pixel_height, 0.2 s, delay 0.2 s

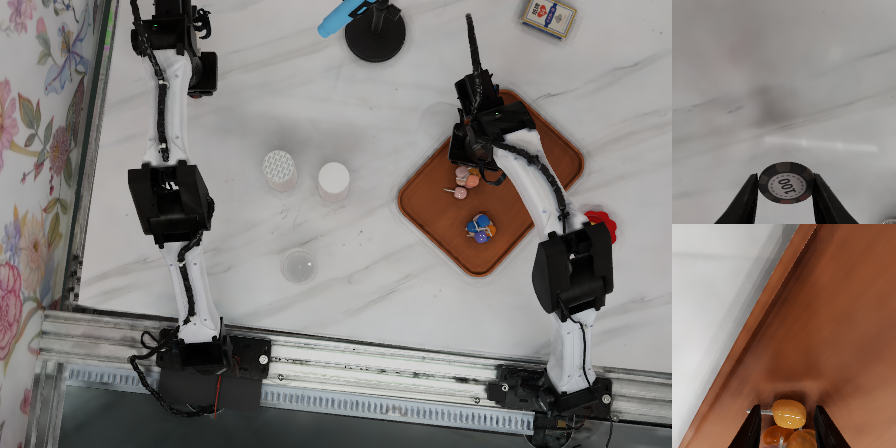R 260 1313 248, 0 100 1, 98 0 -19, 37. L -236 1278 366, 0 100 0, 100 0 1, 38. Camera 1333, 1 100 9, 100 -1 0

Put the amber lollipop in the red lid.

R469156017500500500501 L195086055500500500489
